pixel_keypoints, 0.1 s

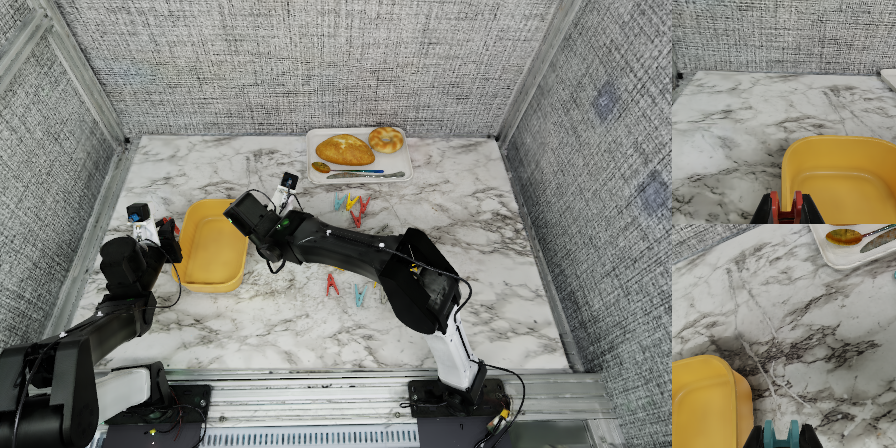R -138 -18 909, -12 -29 95, 93 31 21, 15. L -374 1 888, 2 -67 74, 100 -1 -4, 15. Camera 886, 2 -56 -83

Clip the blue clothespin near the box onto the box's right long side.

R412531484415480470424481465 L312561500337500500328501500
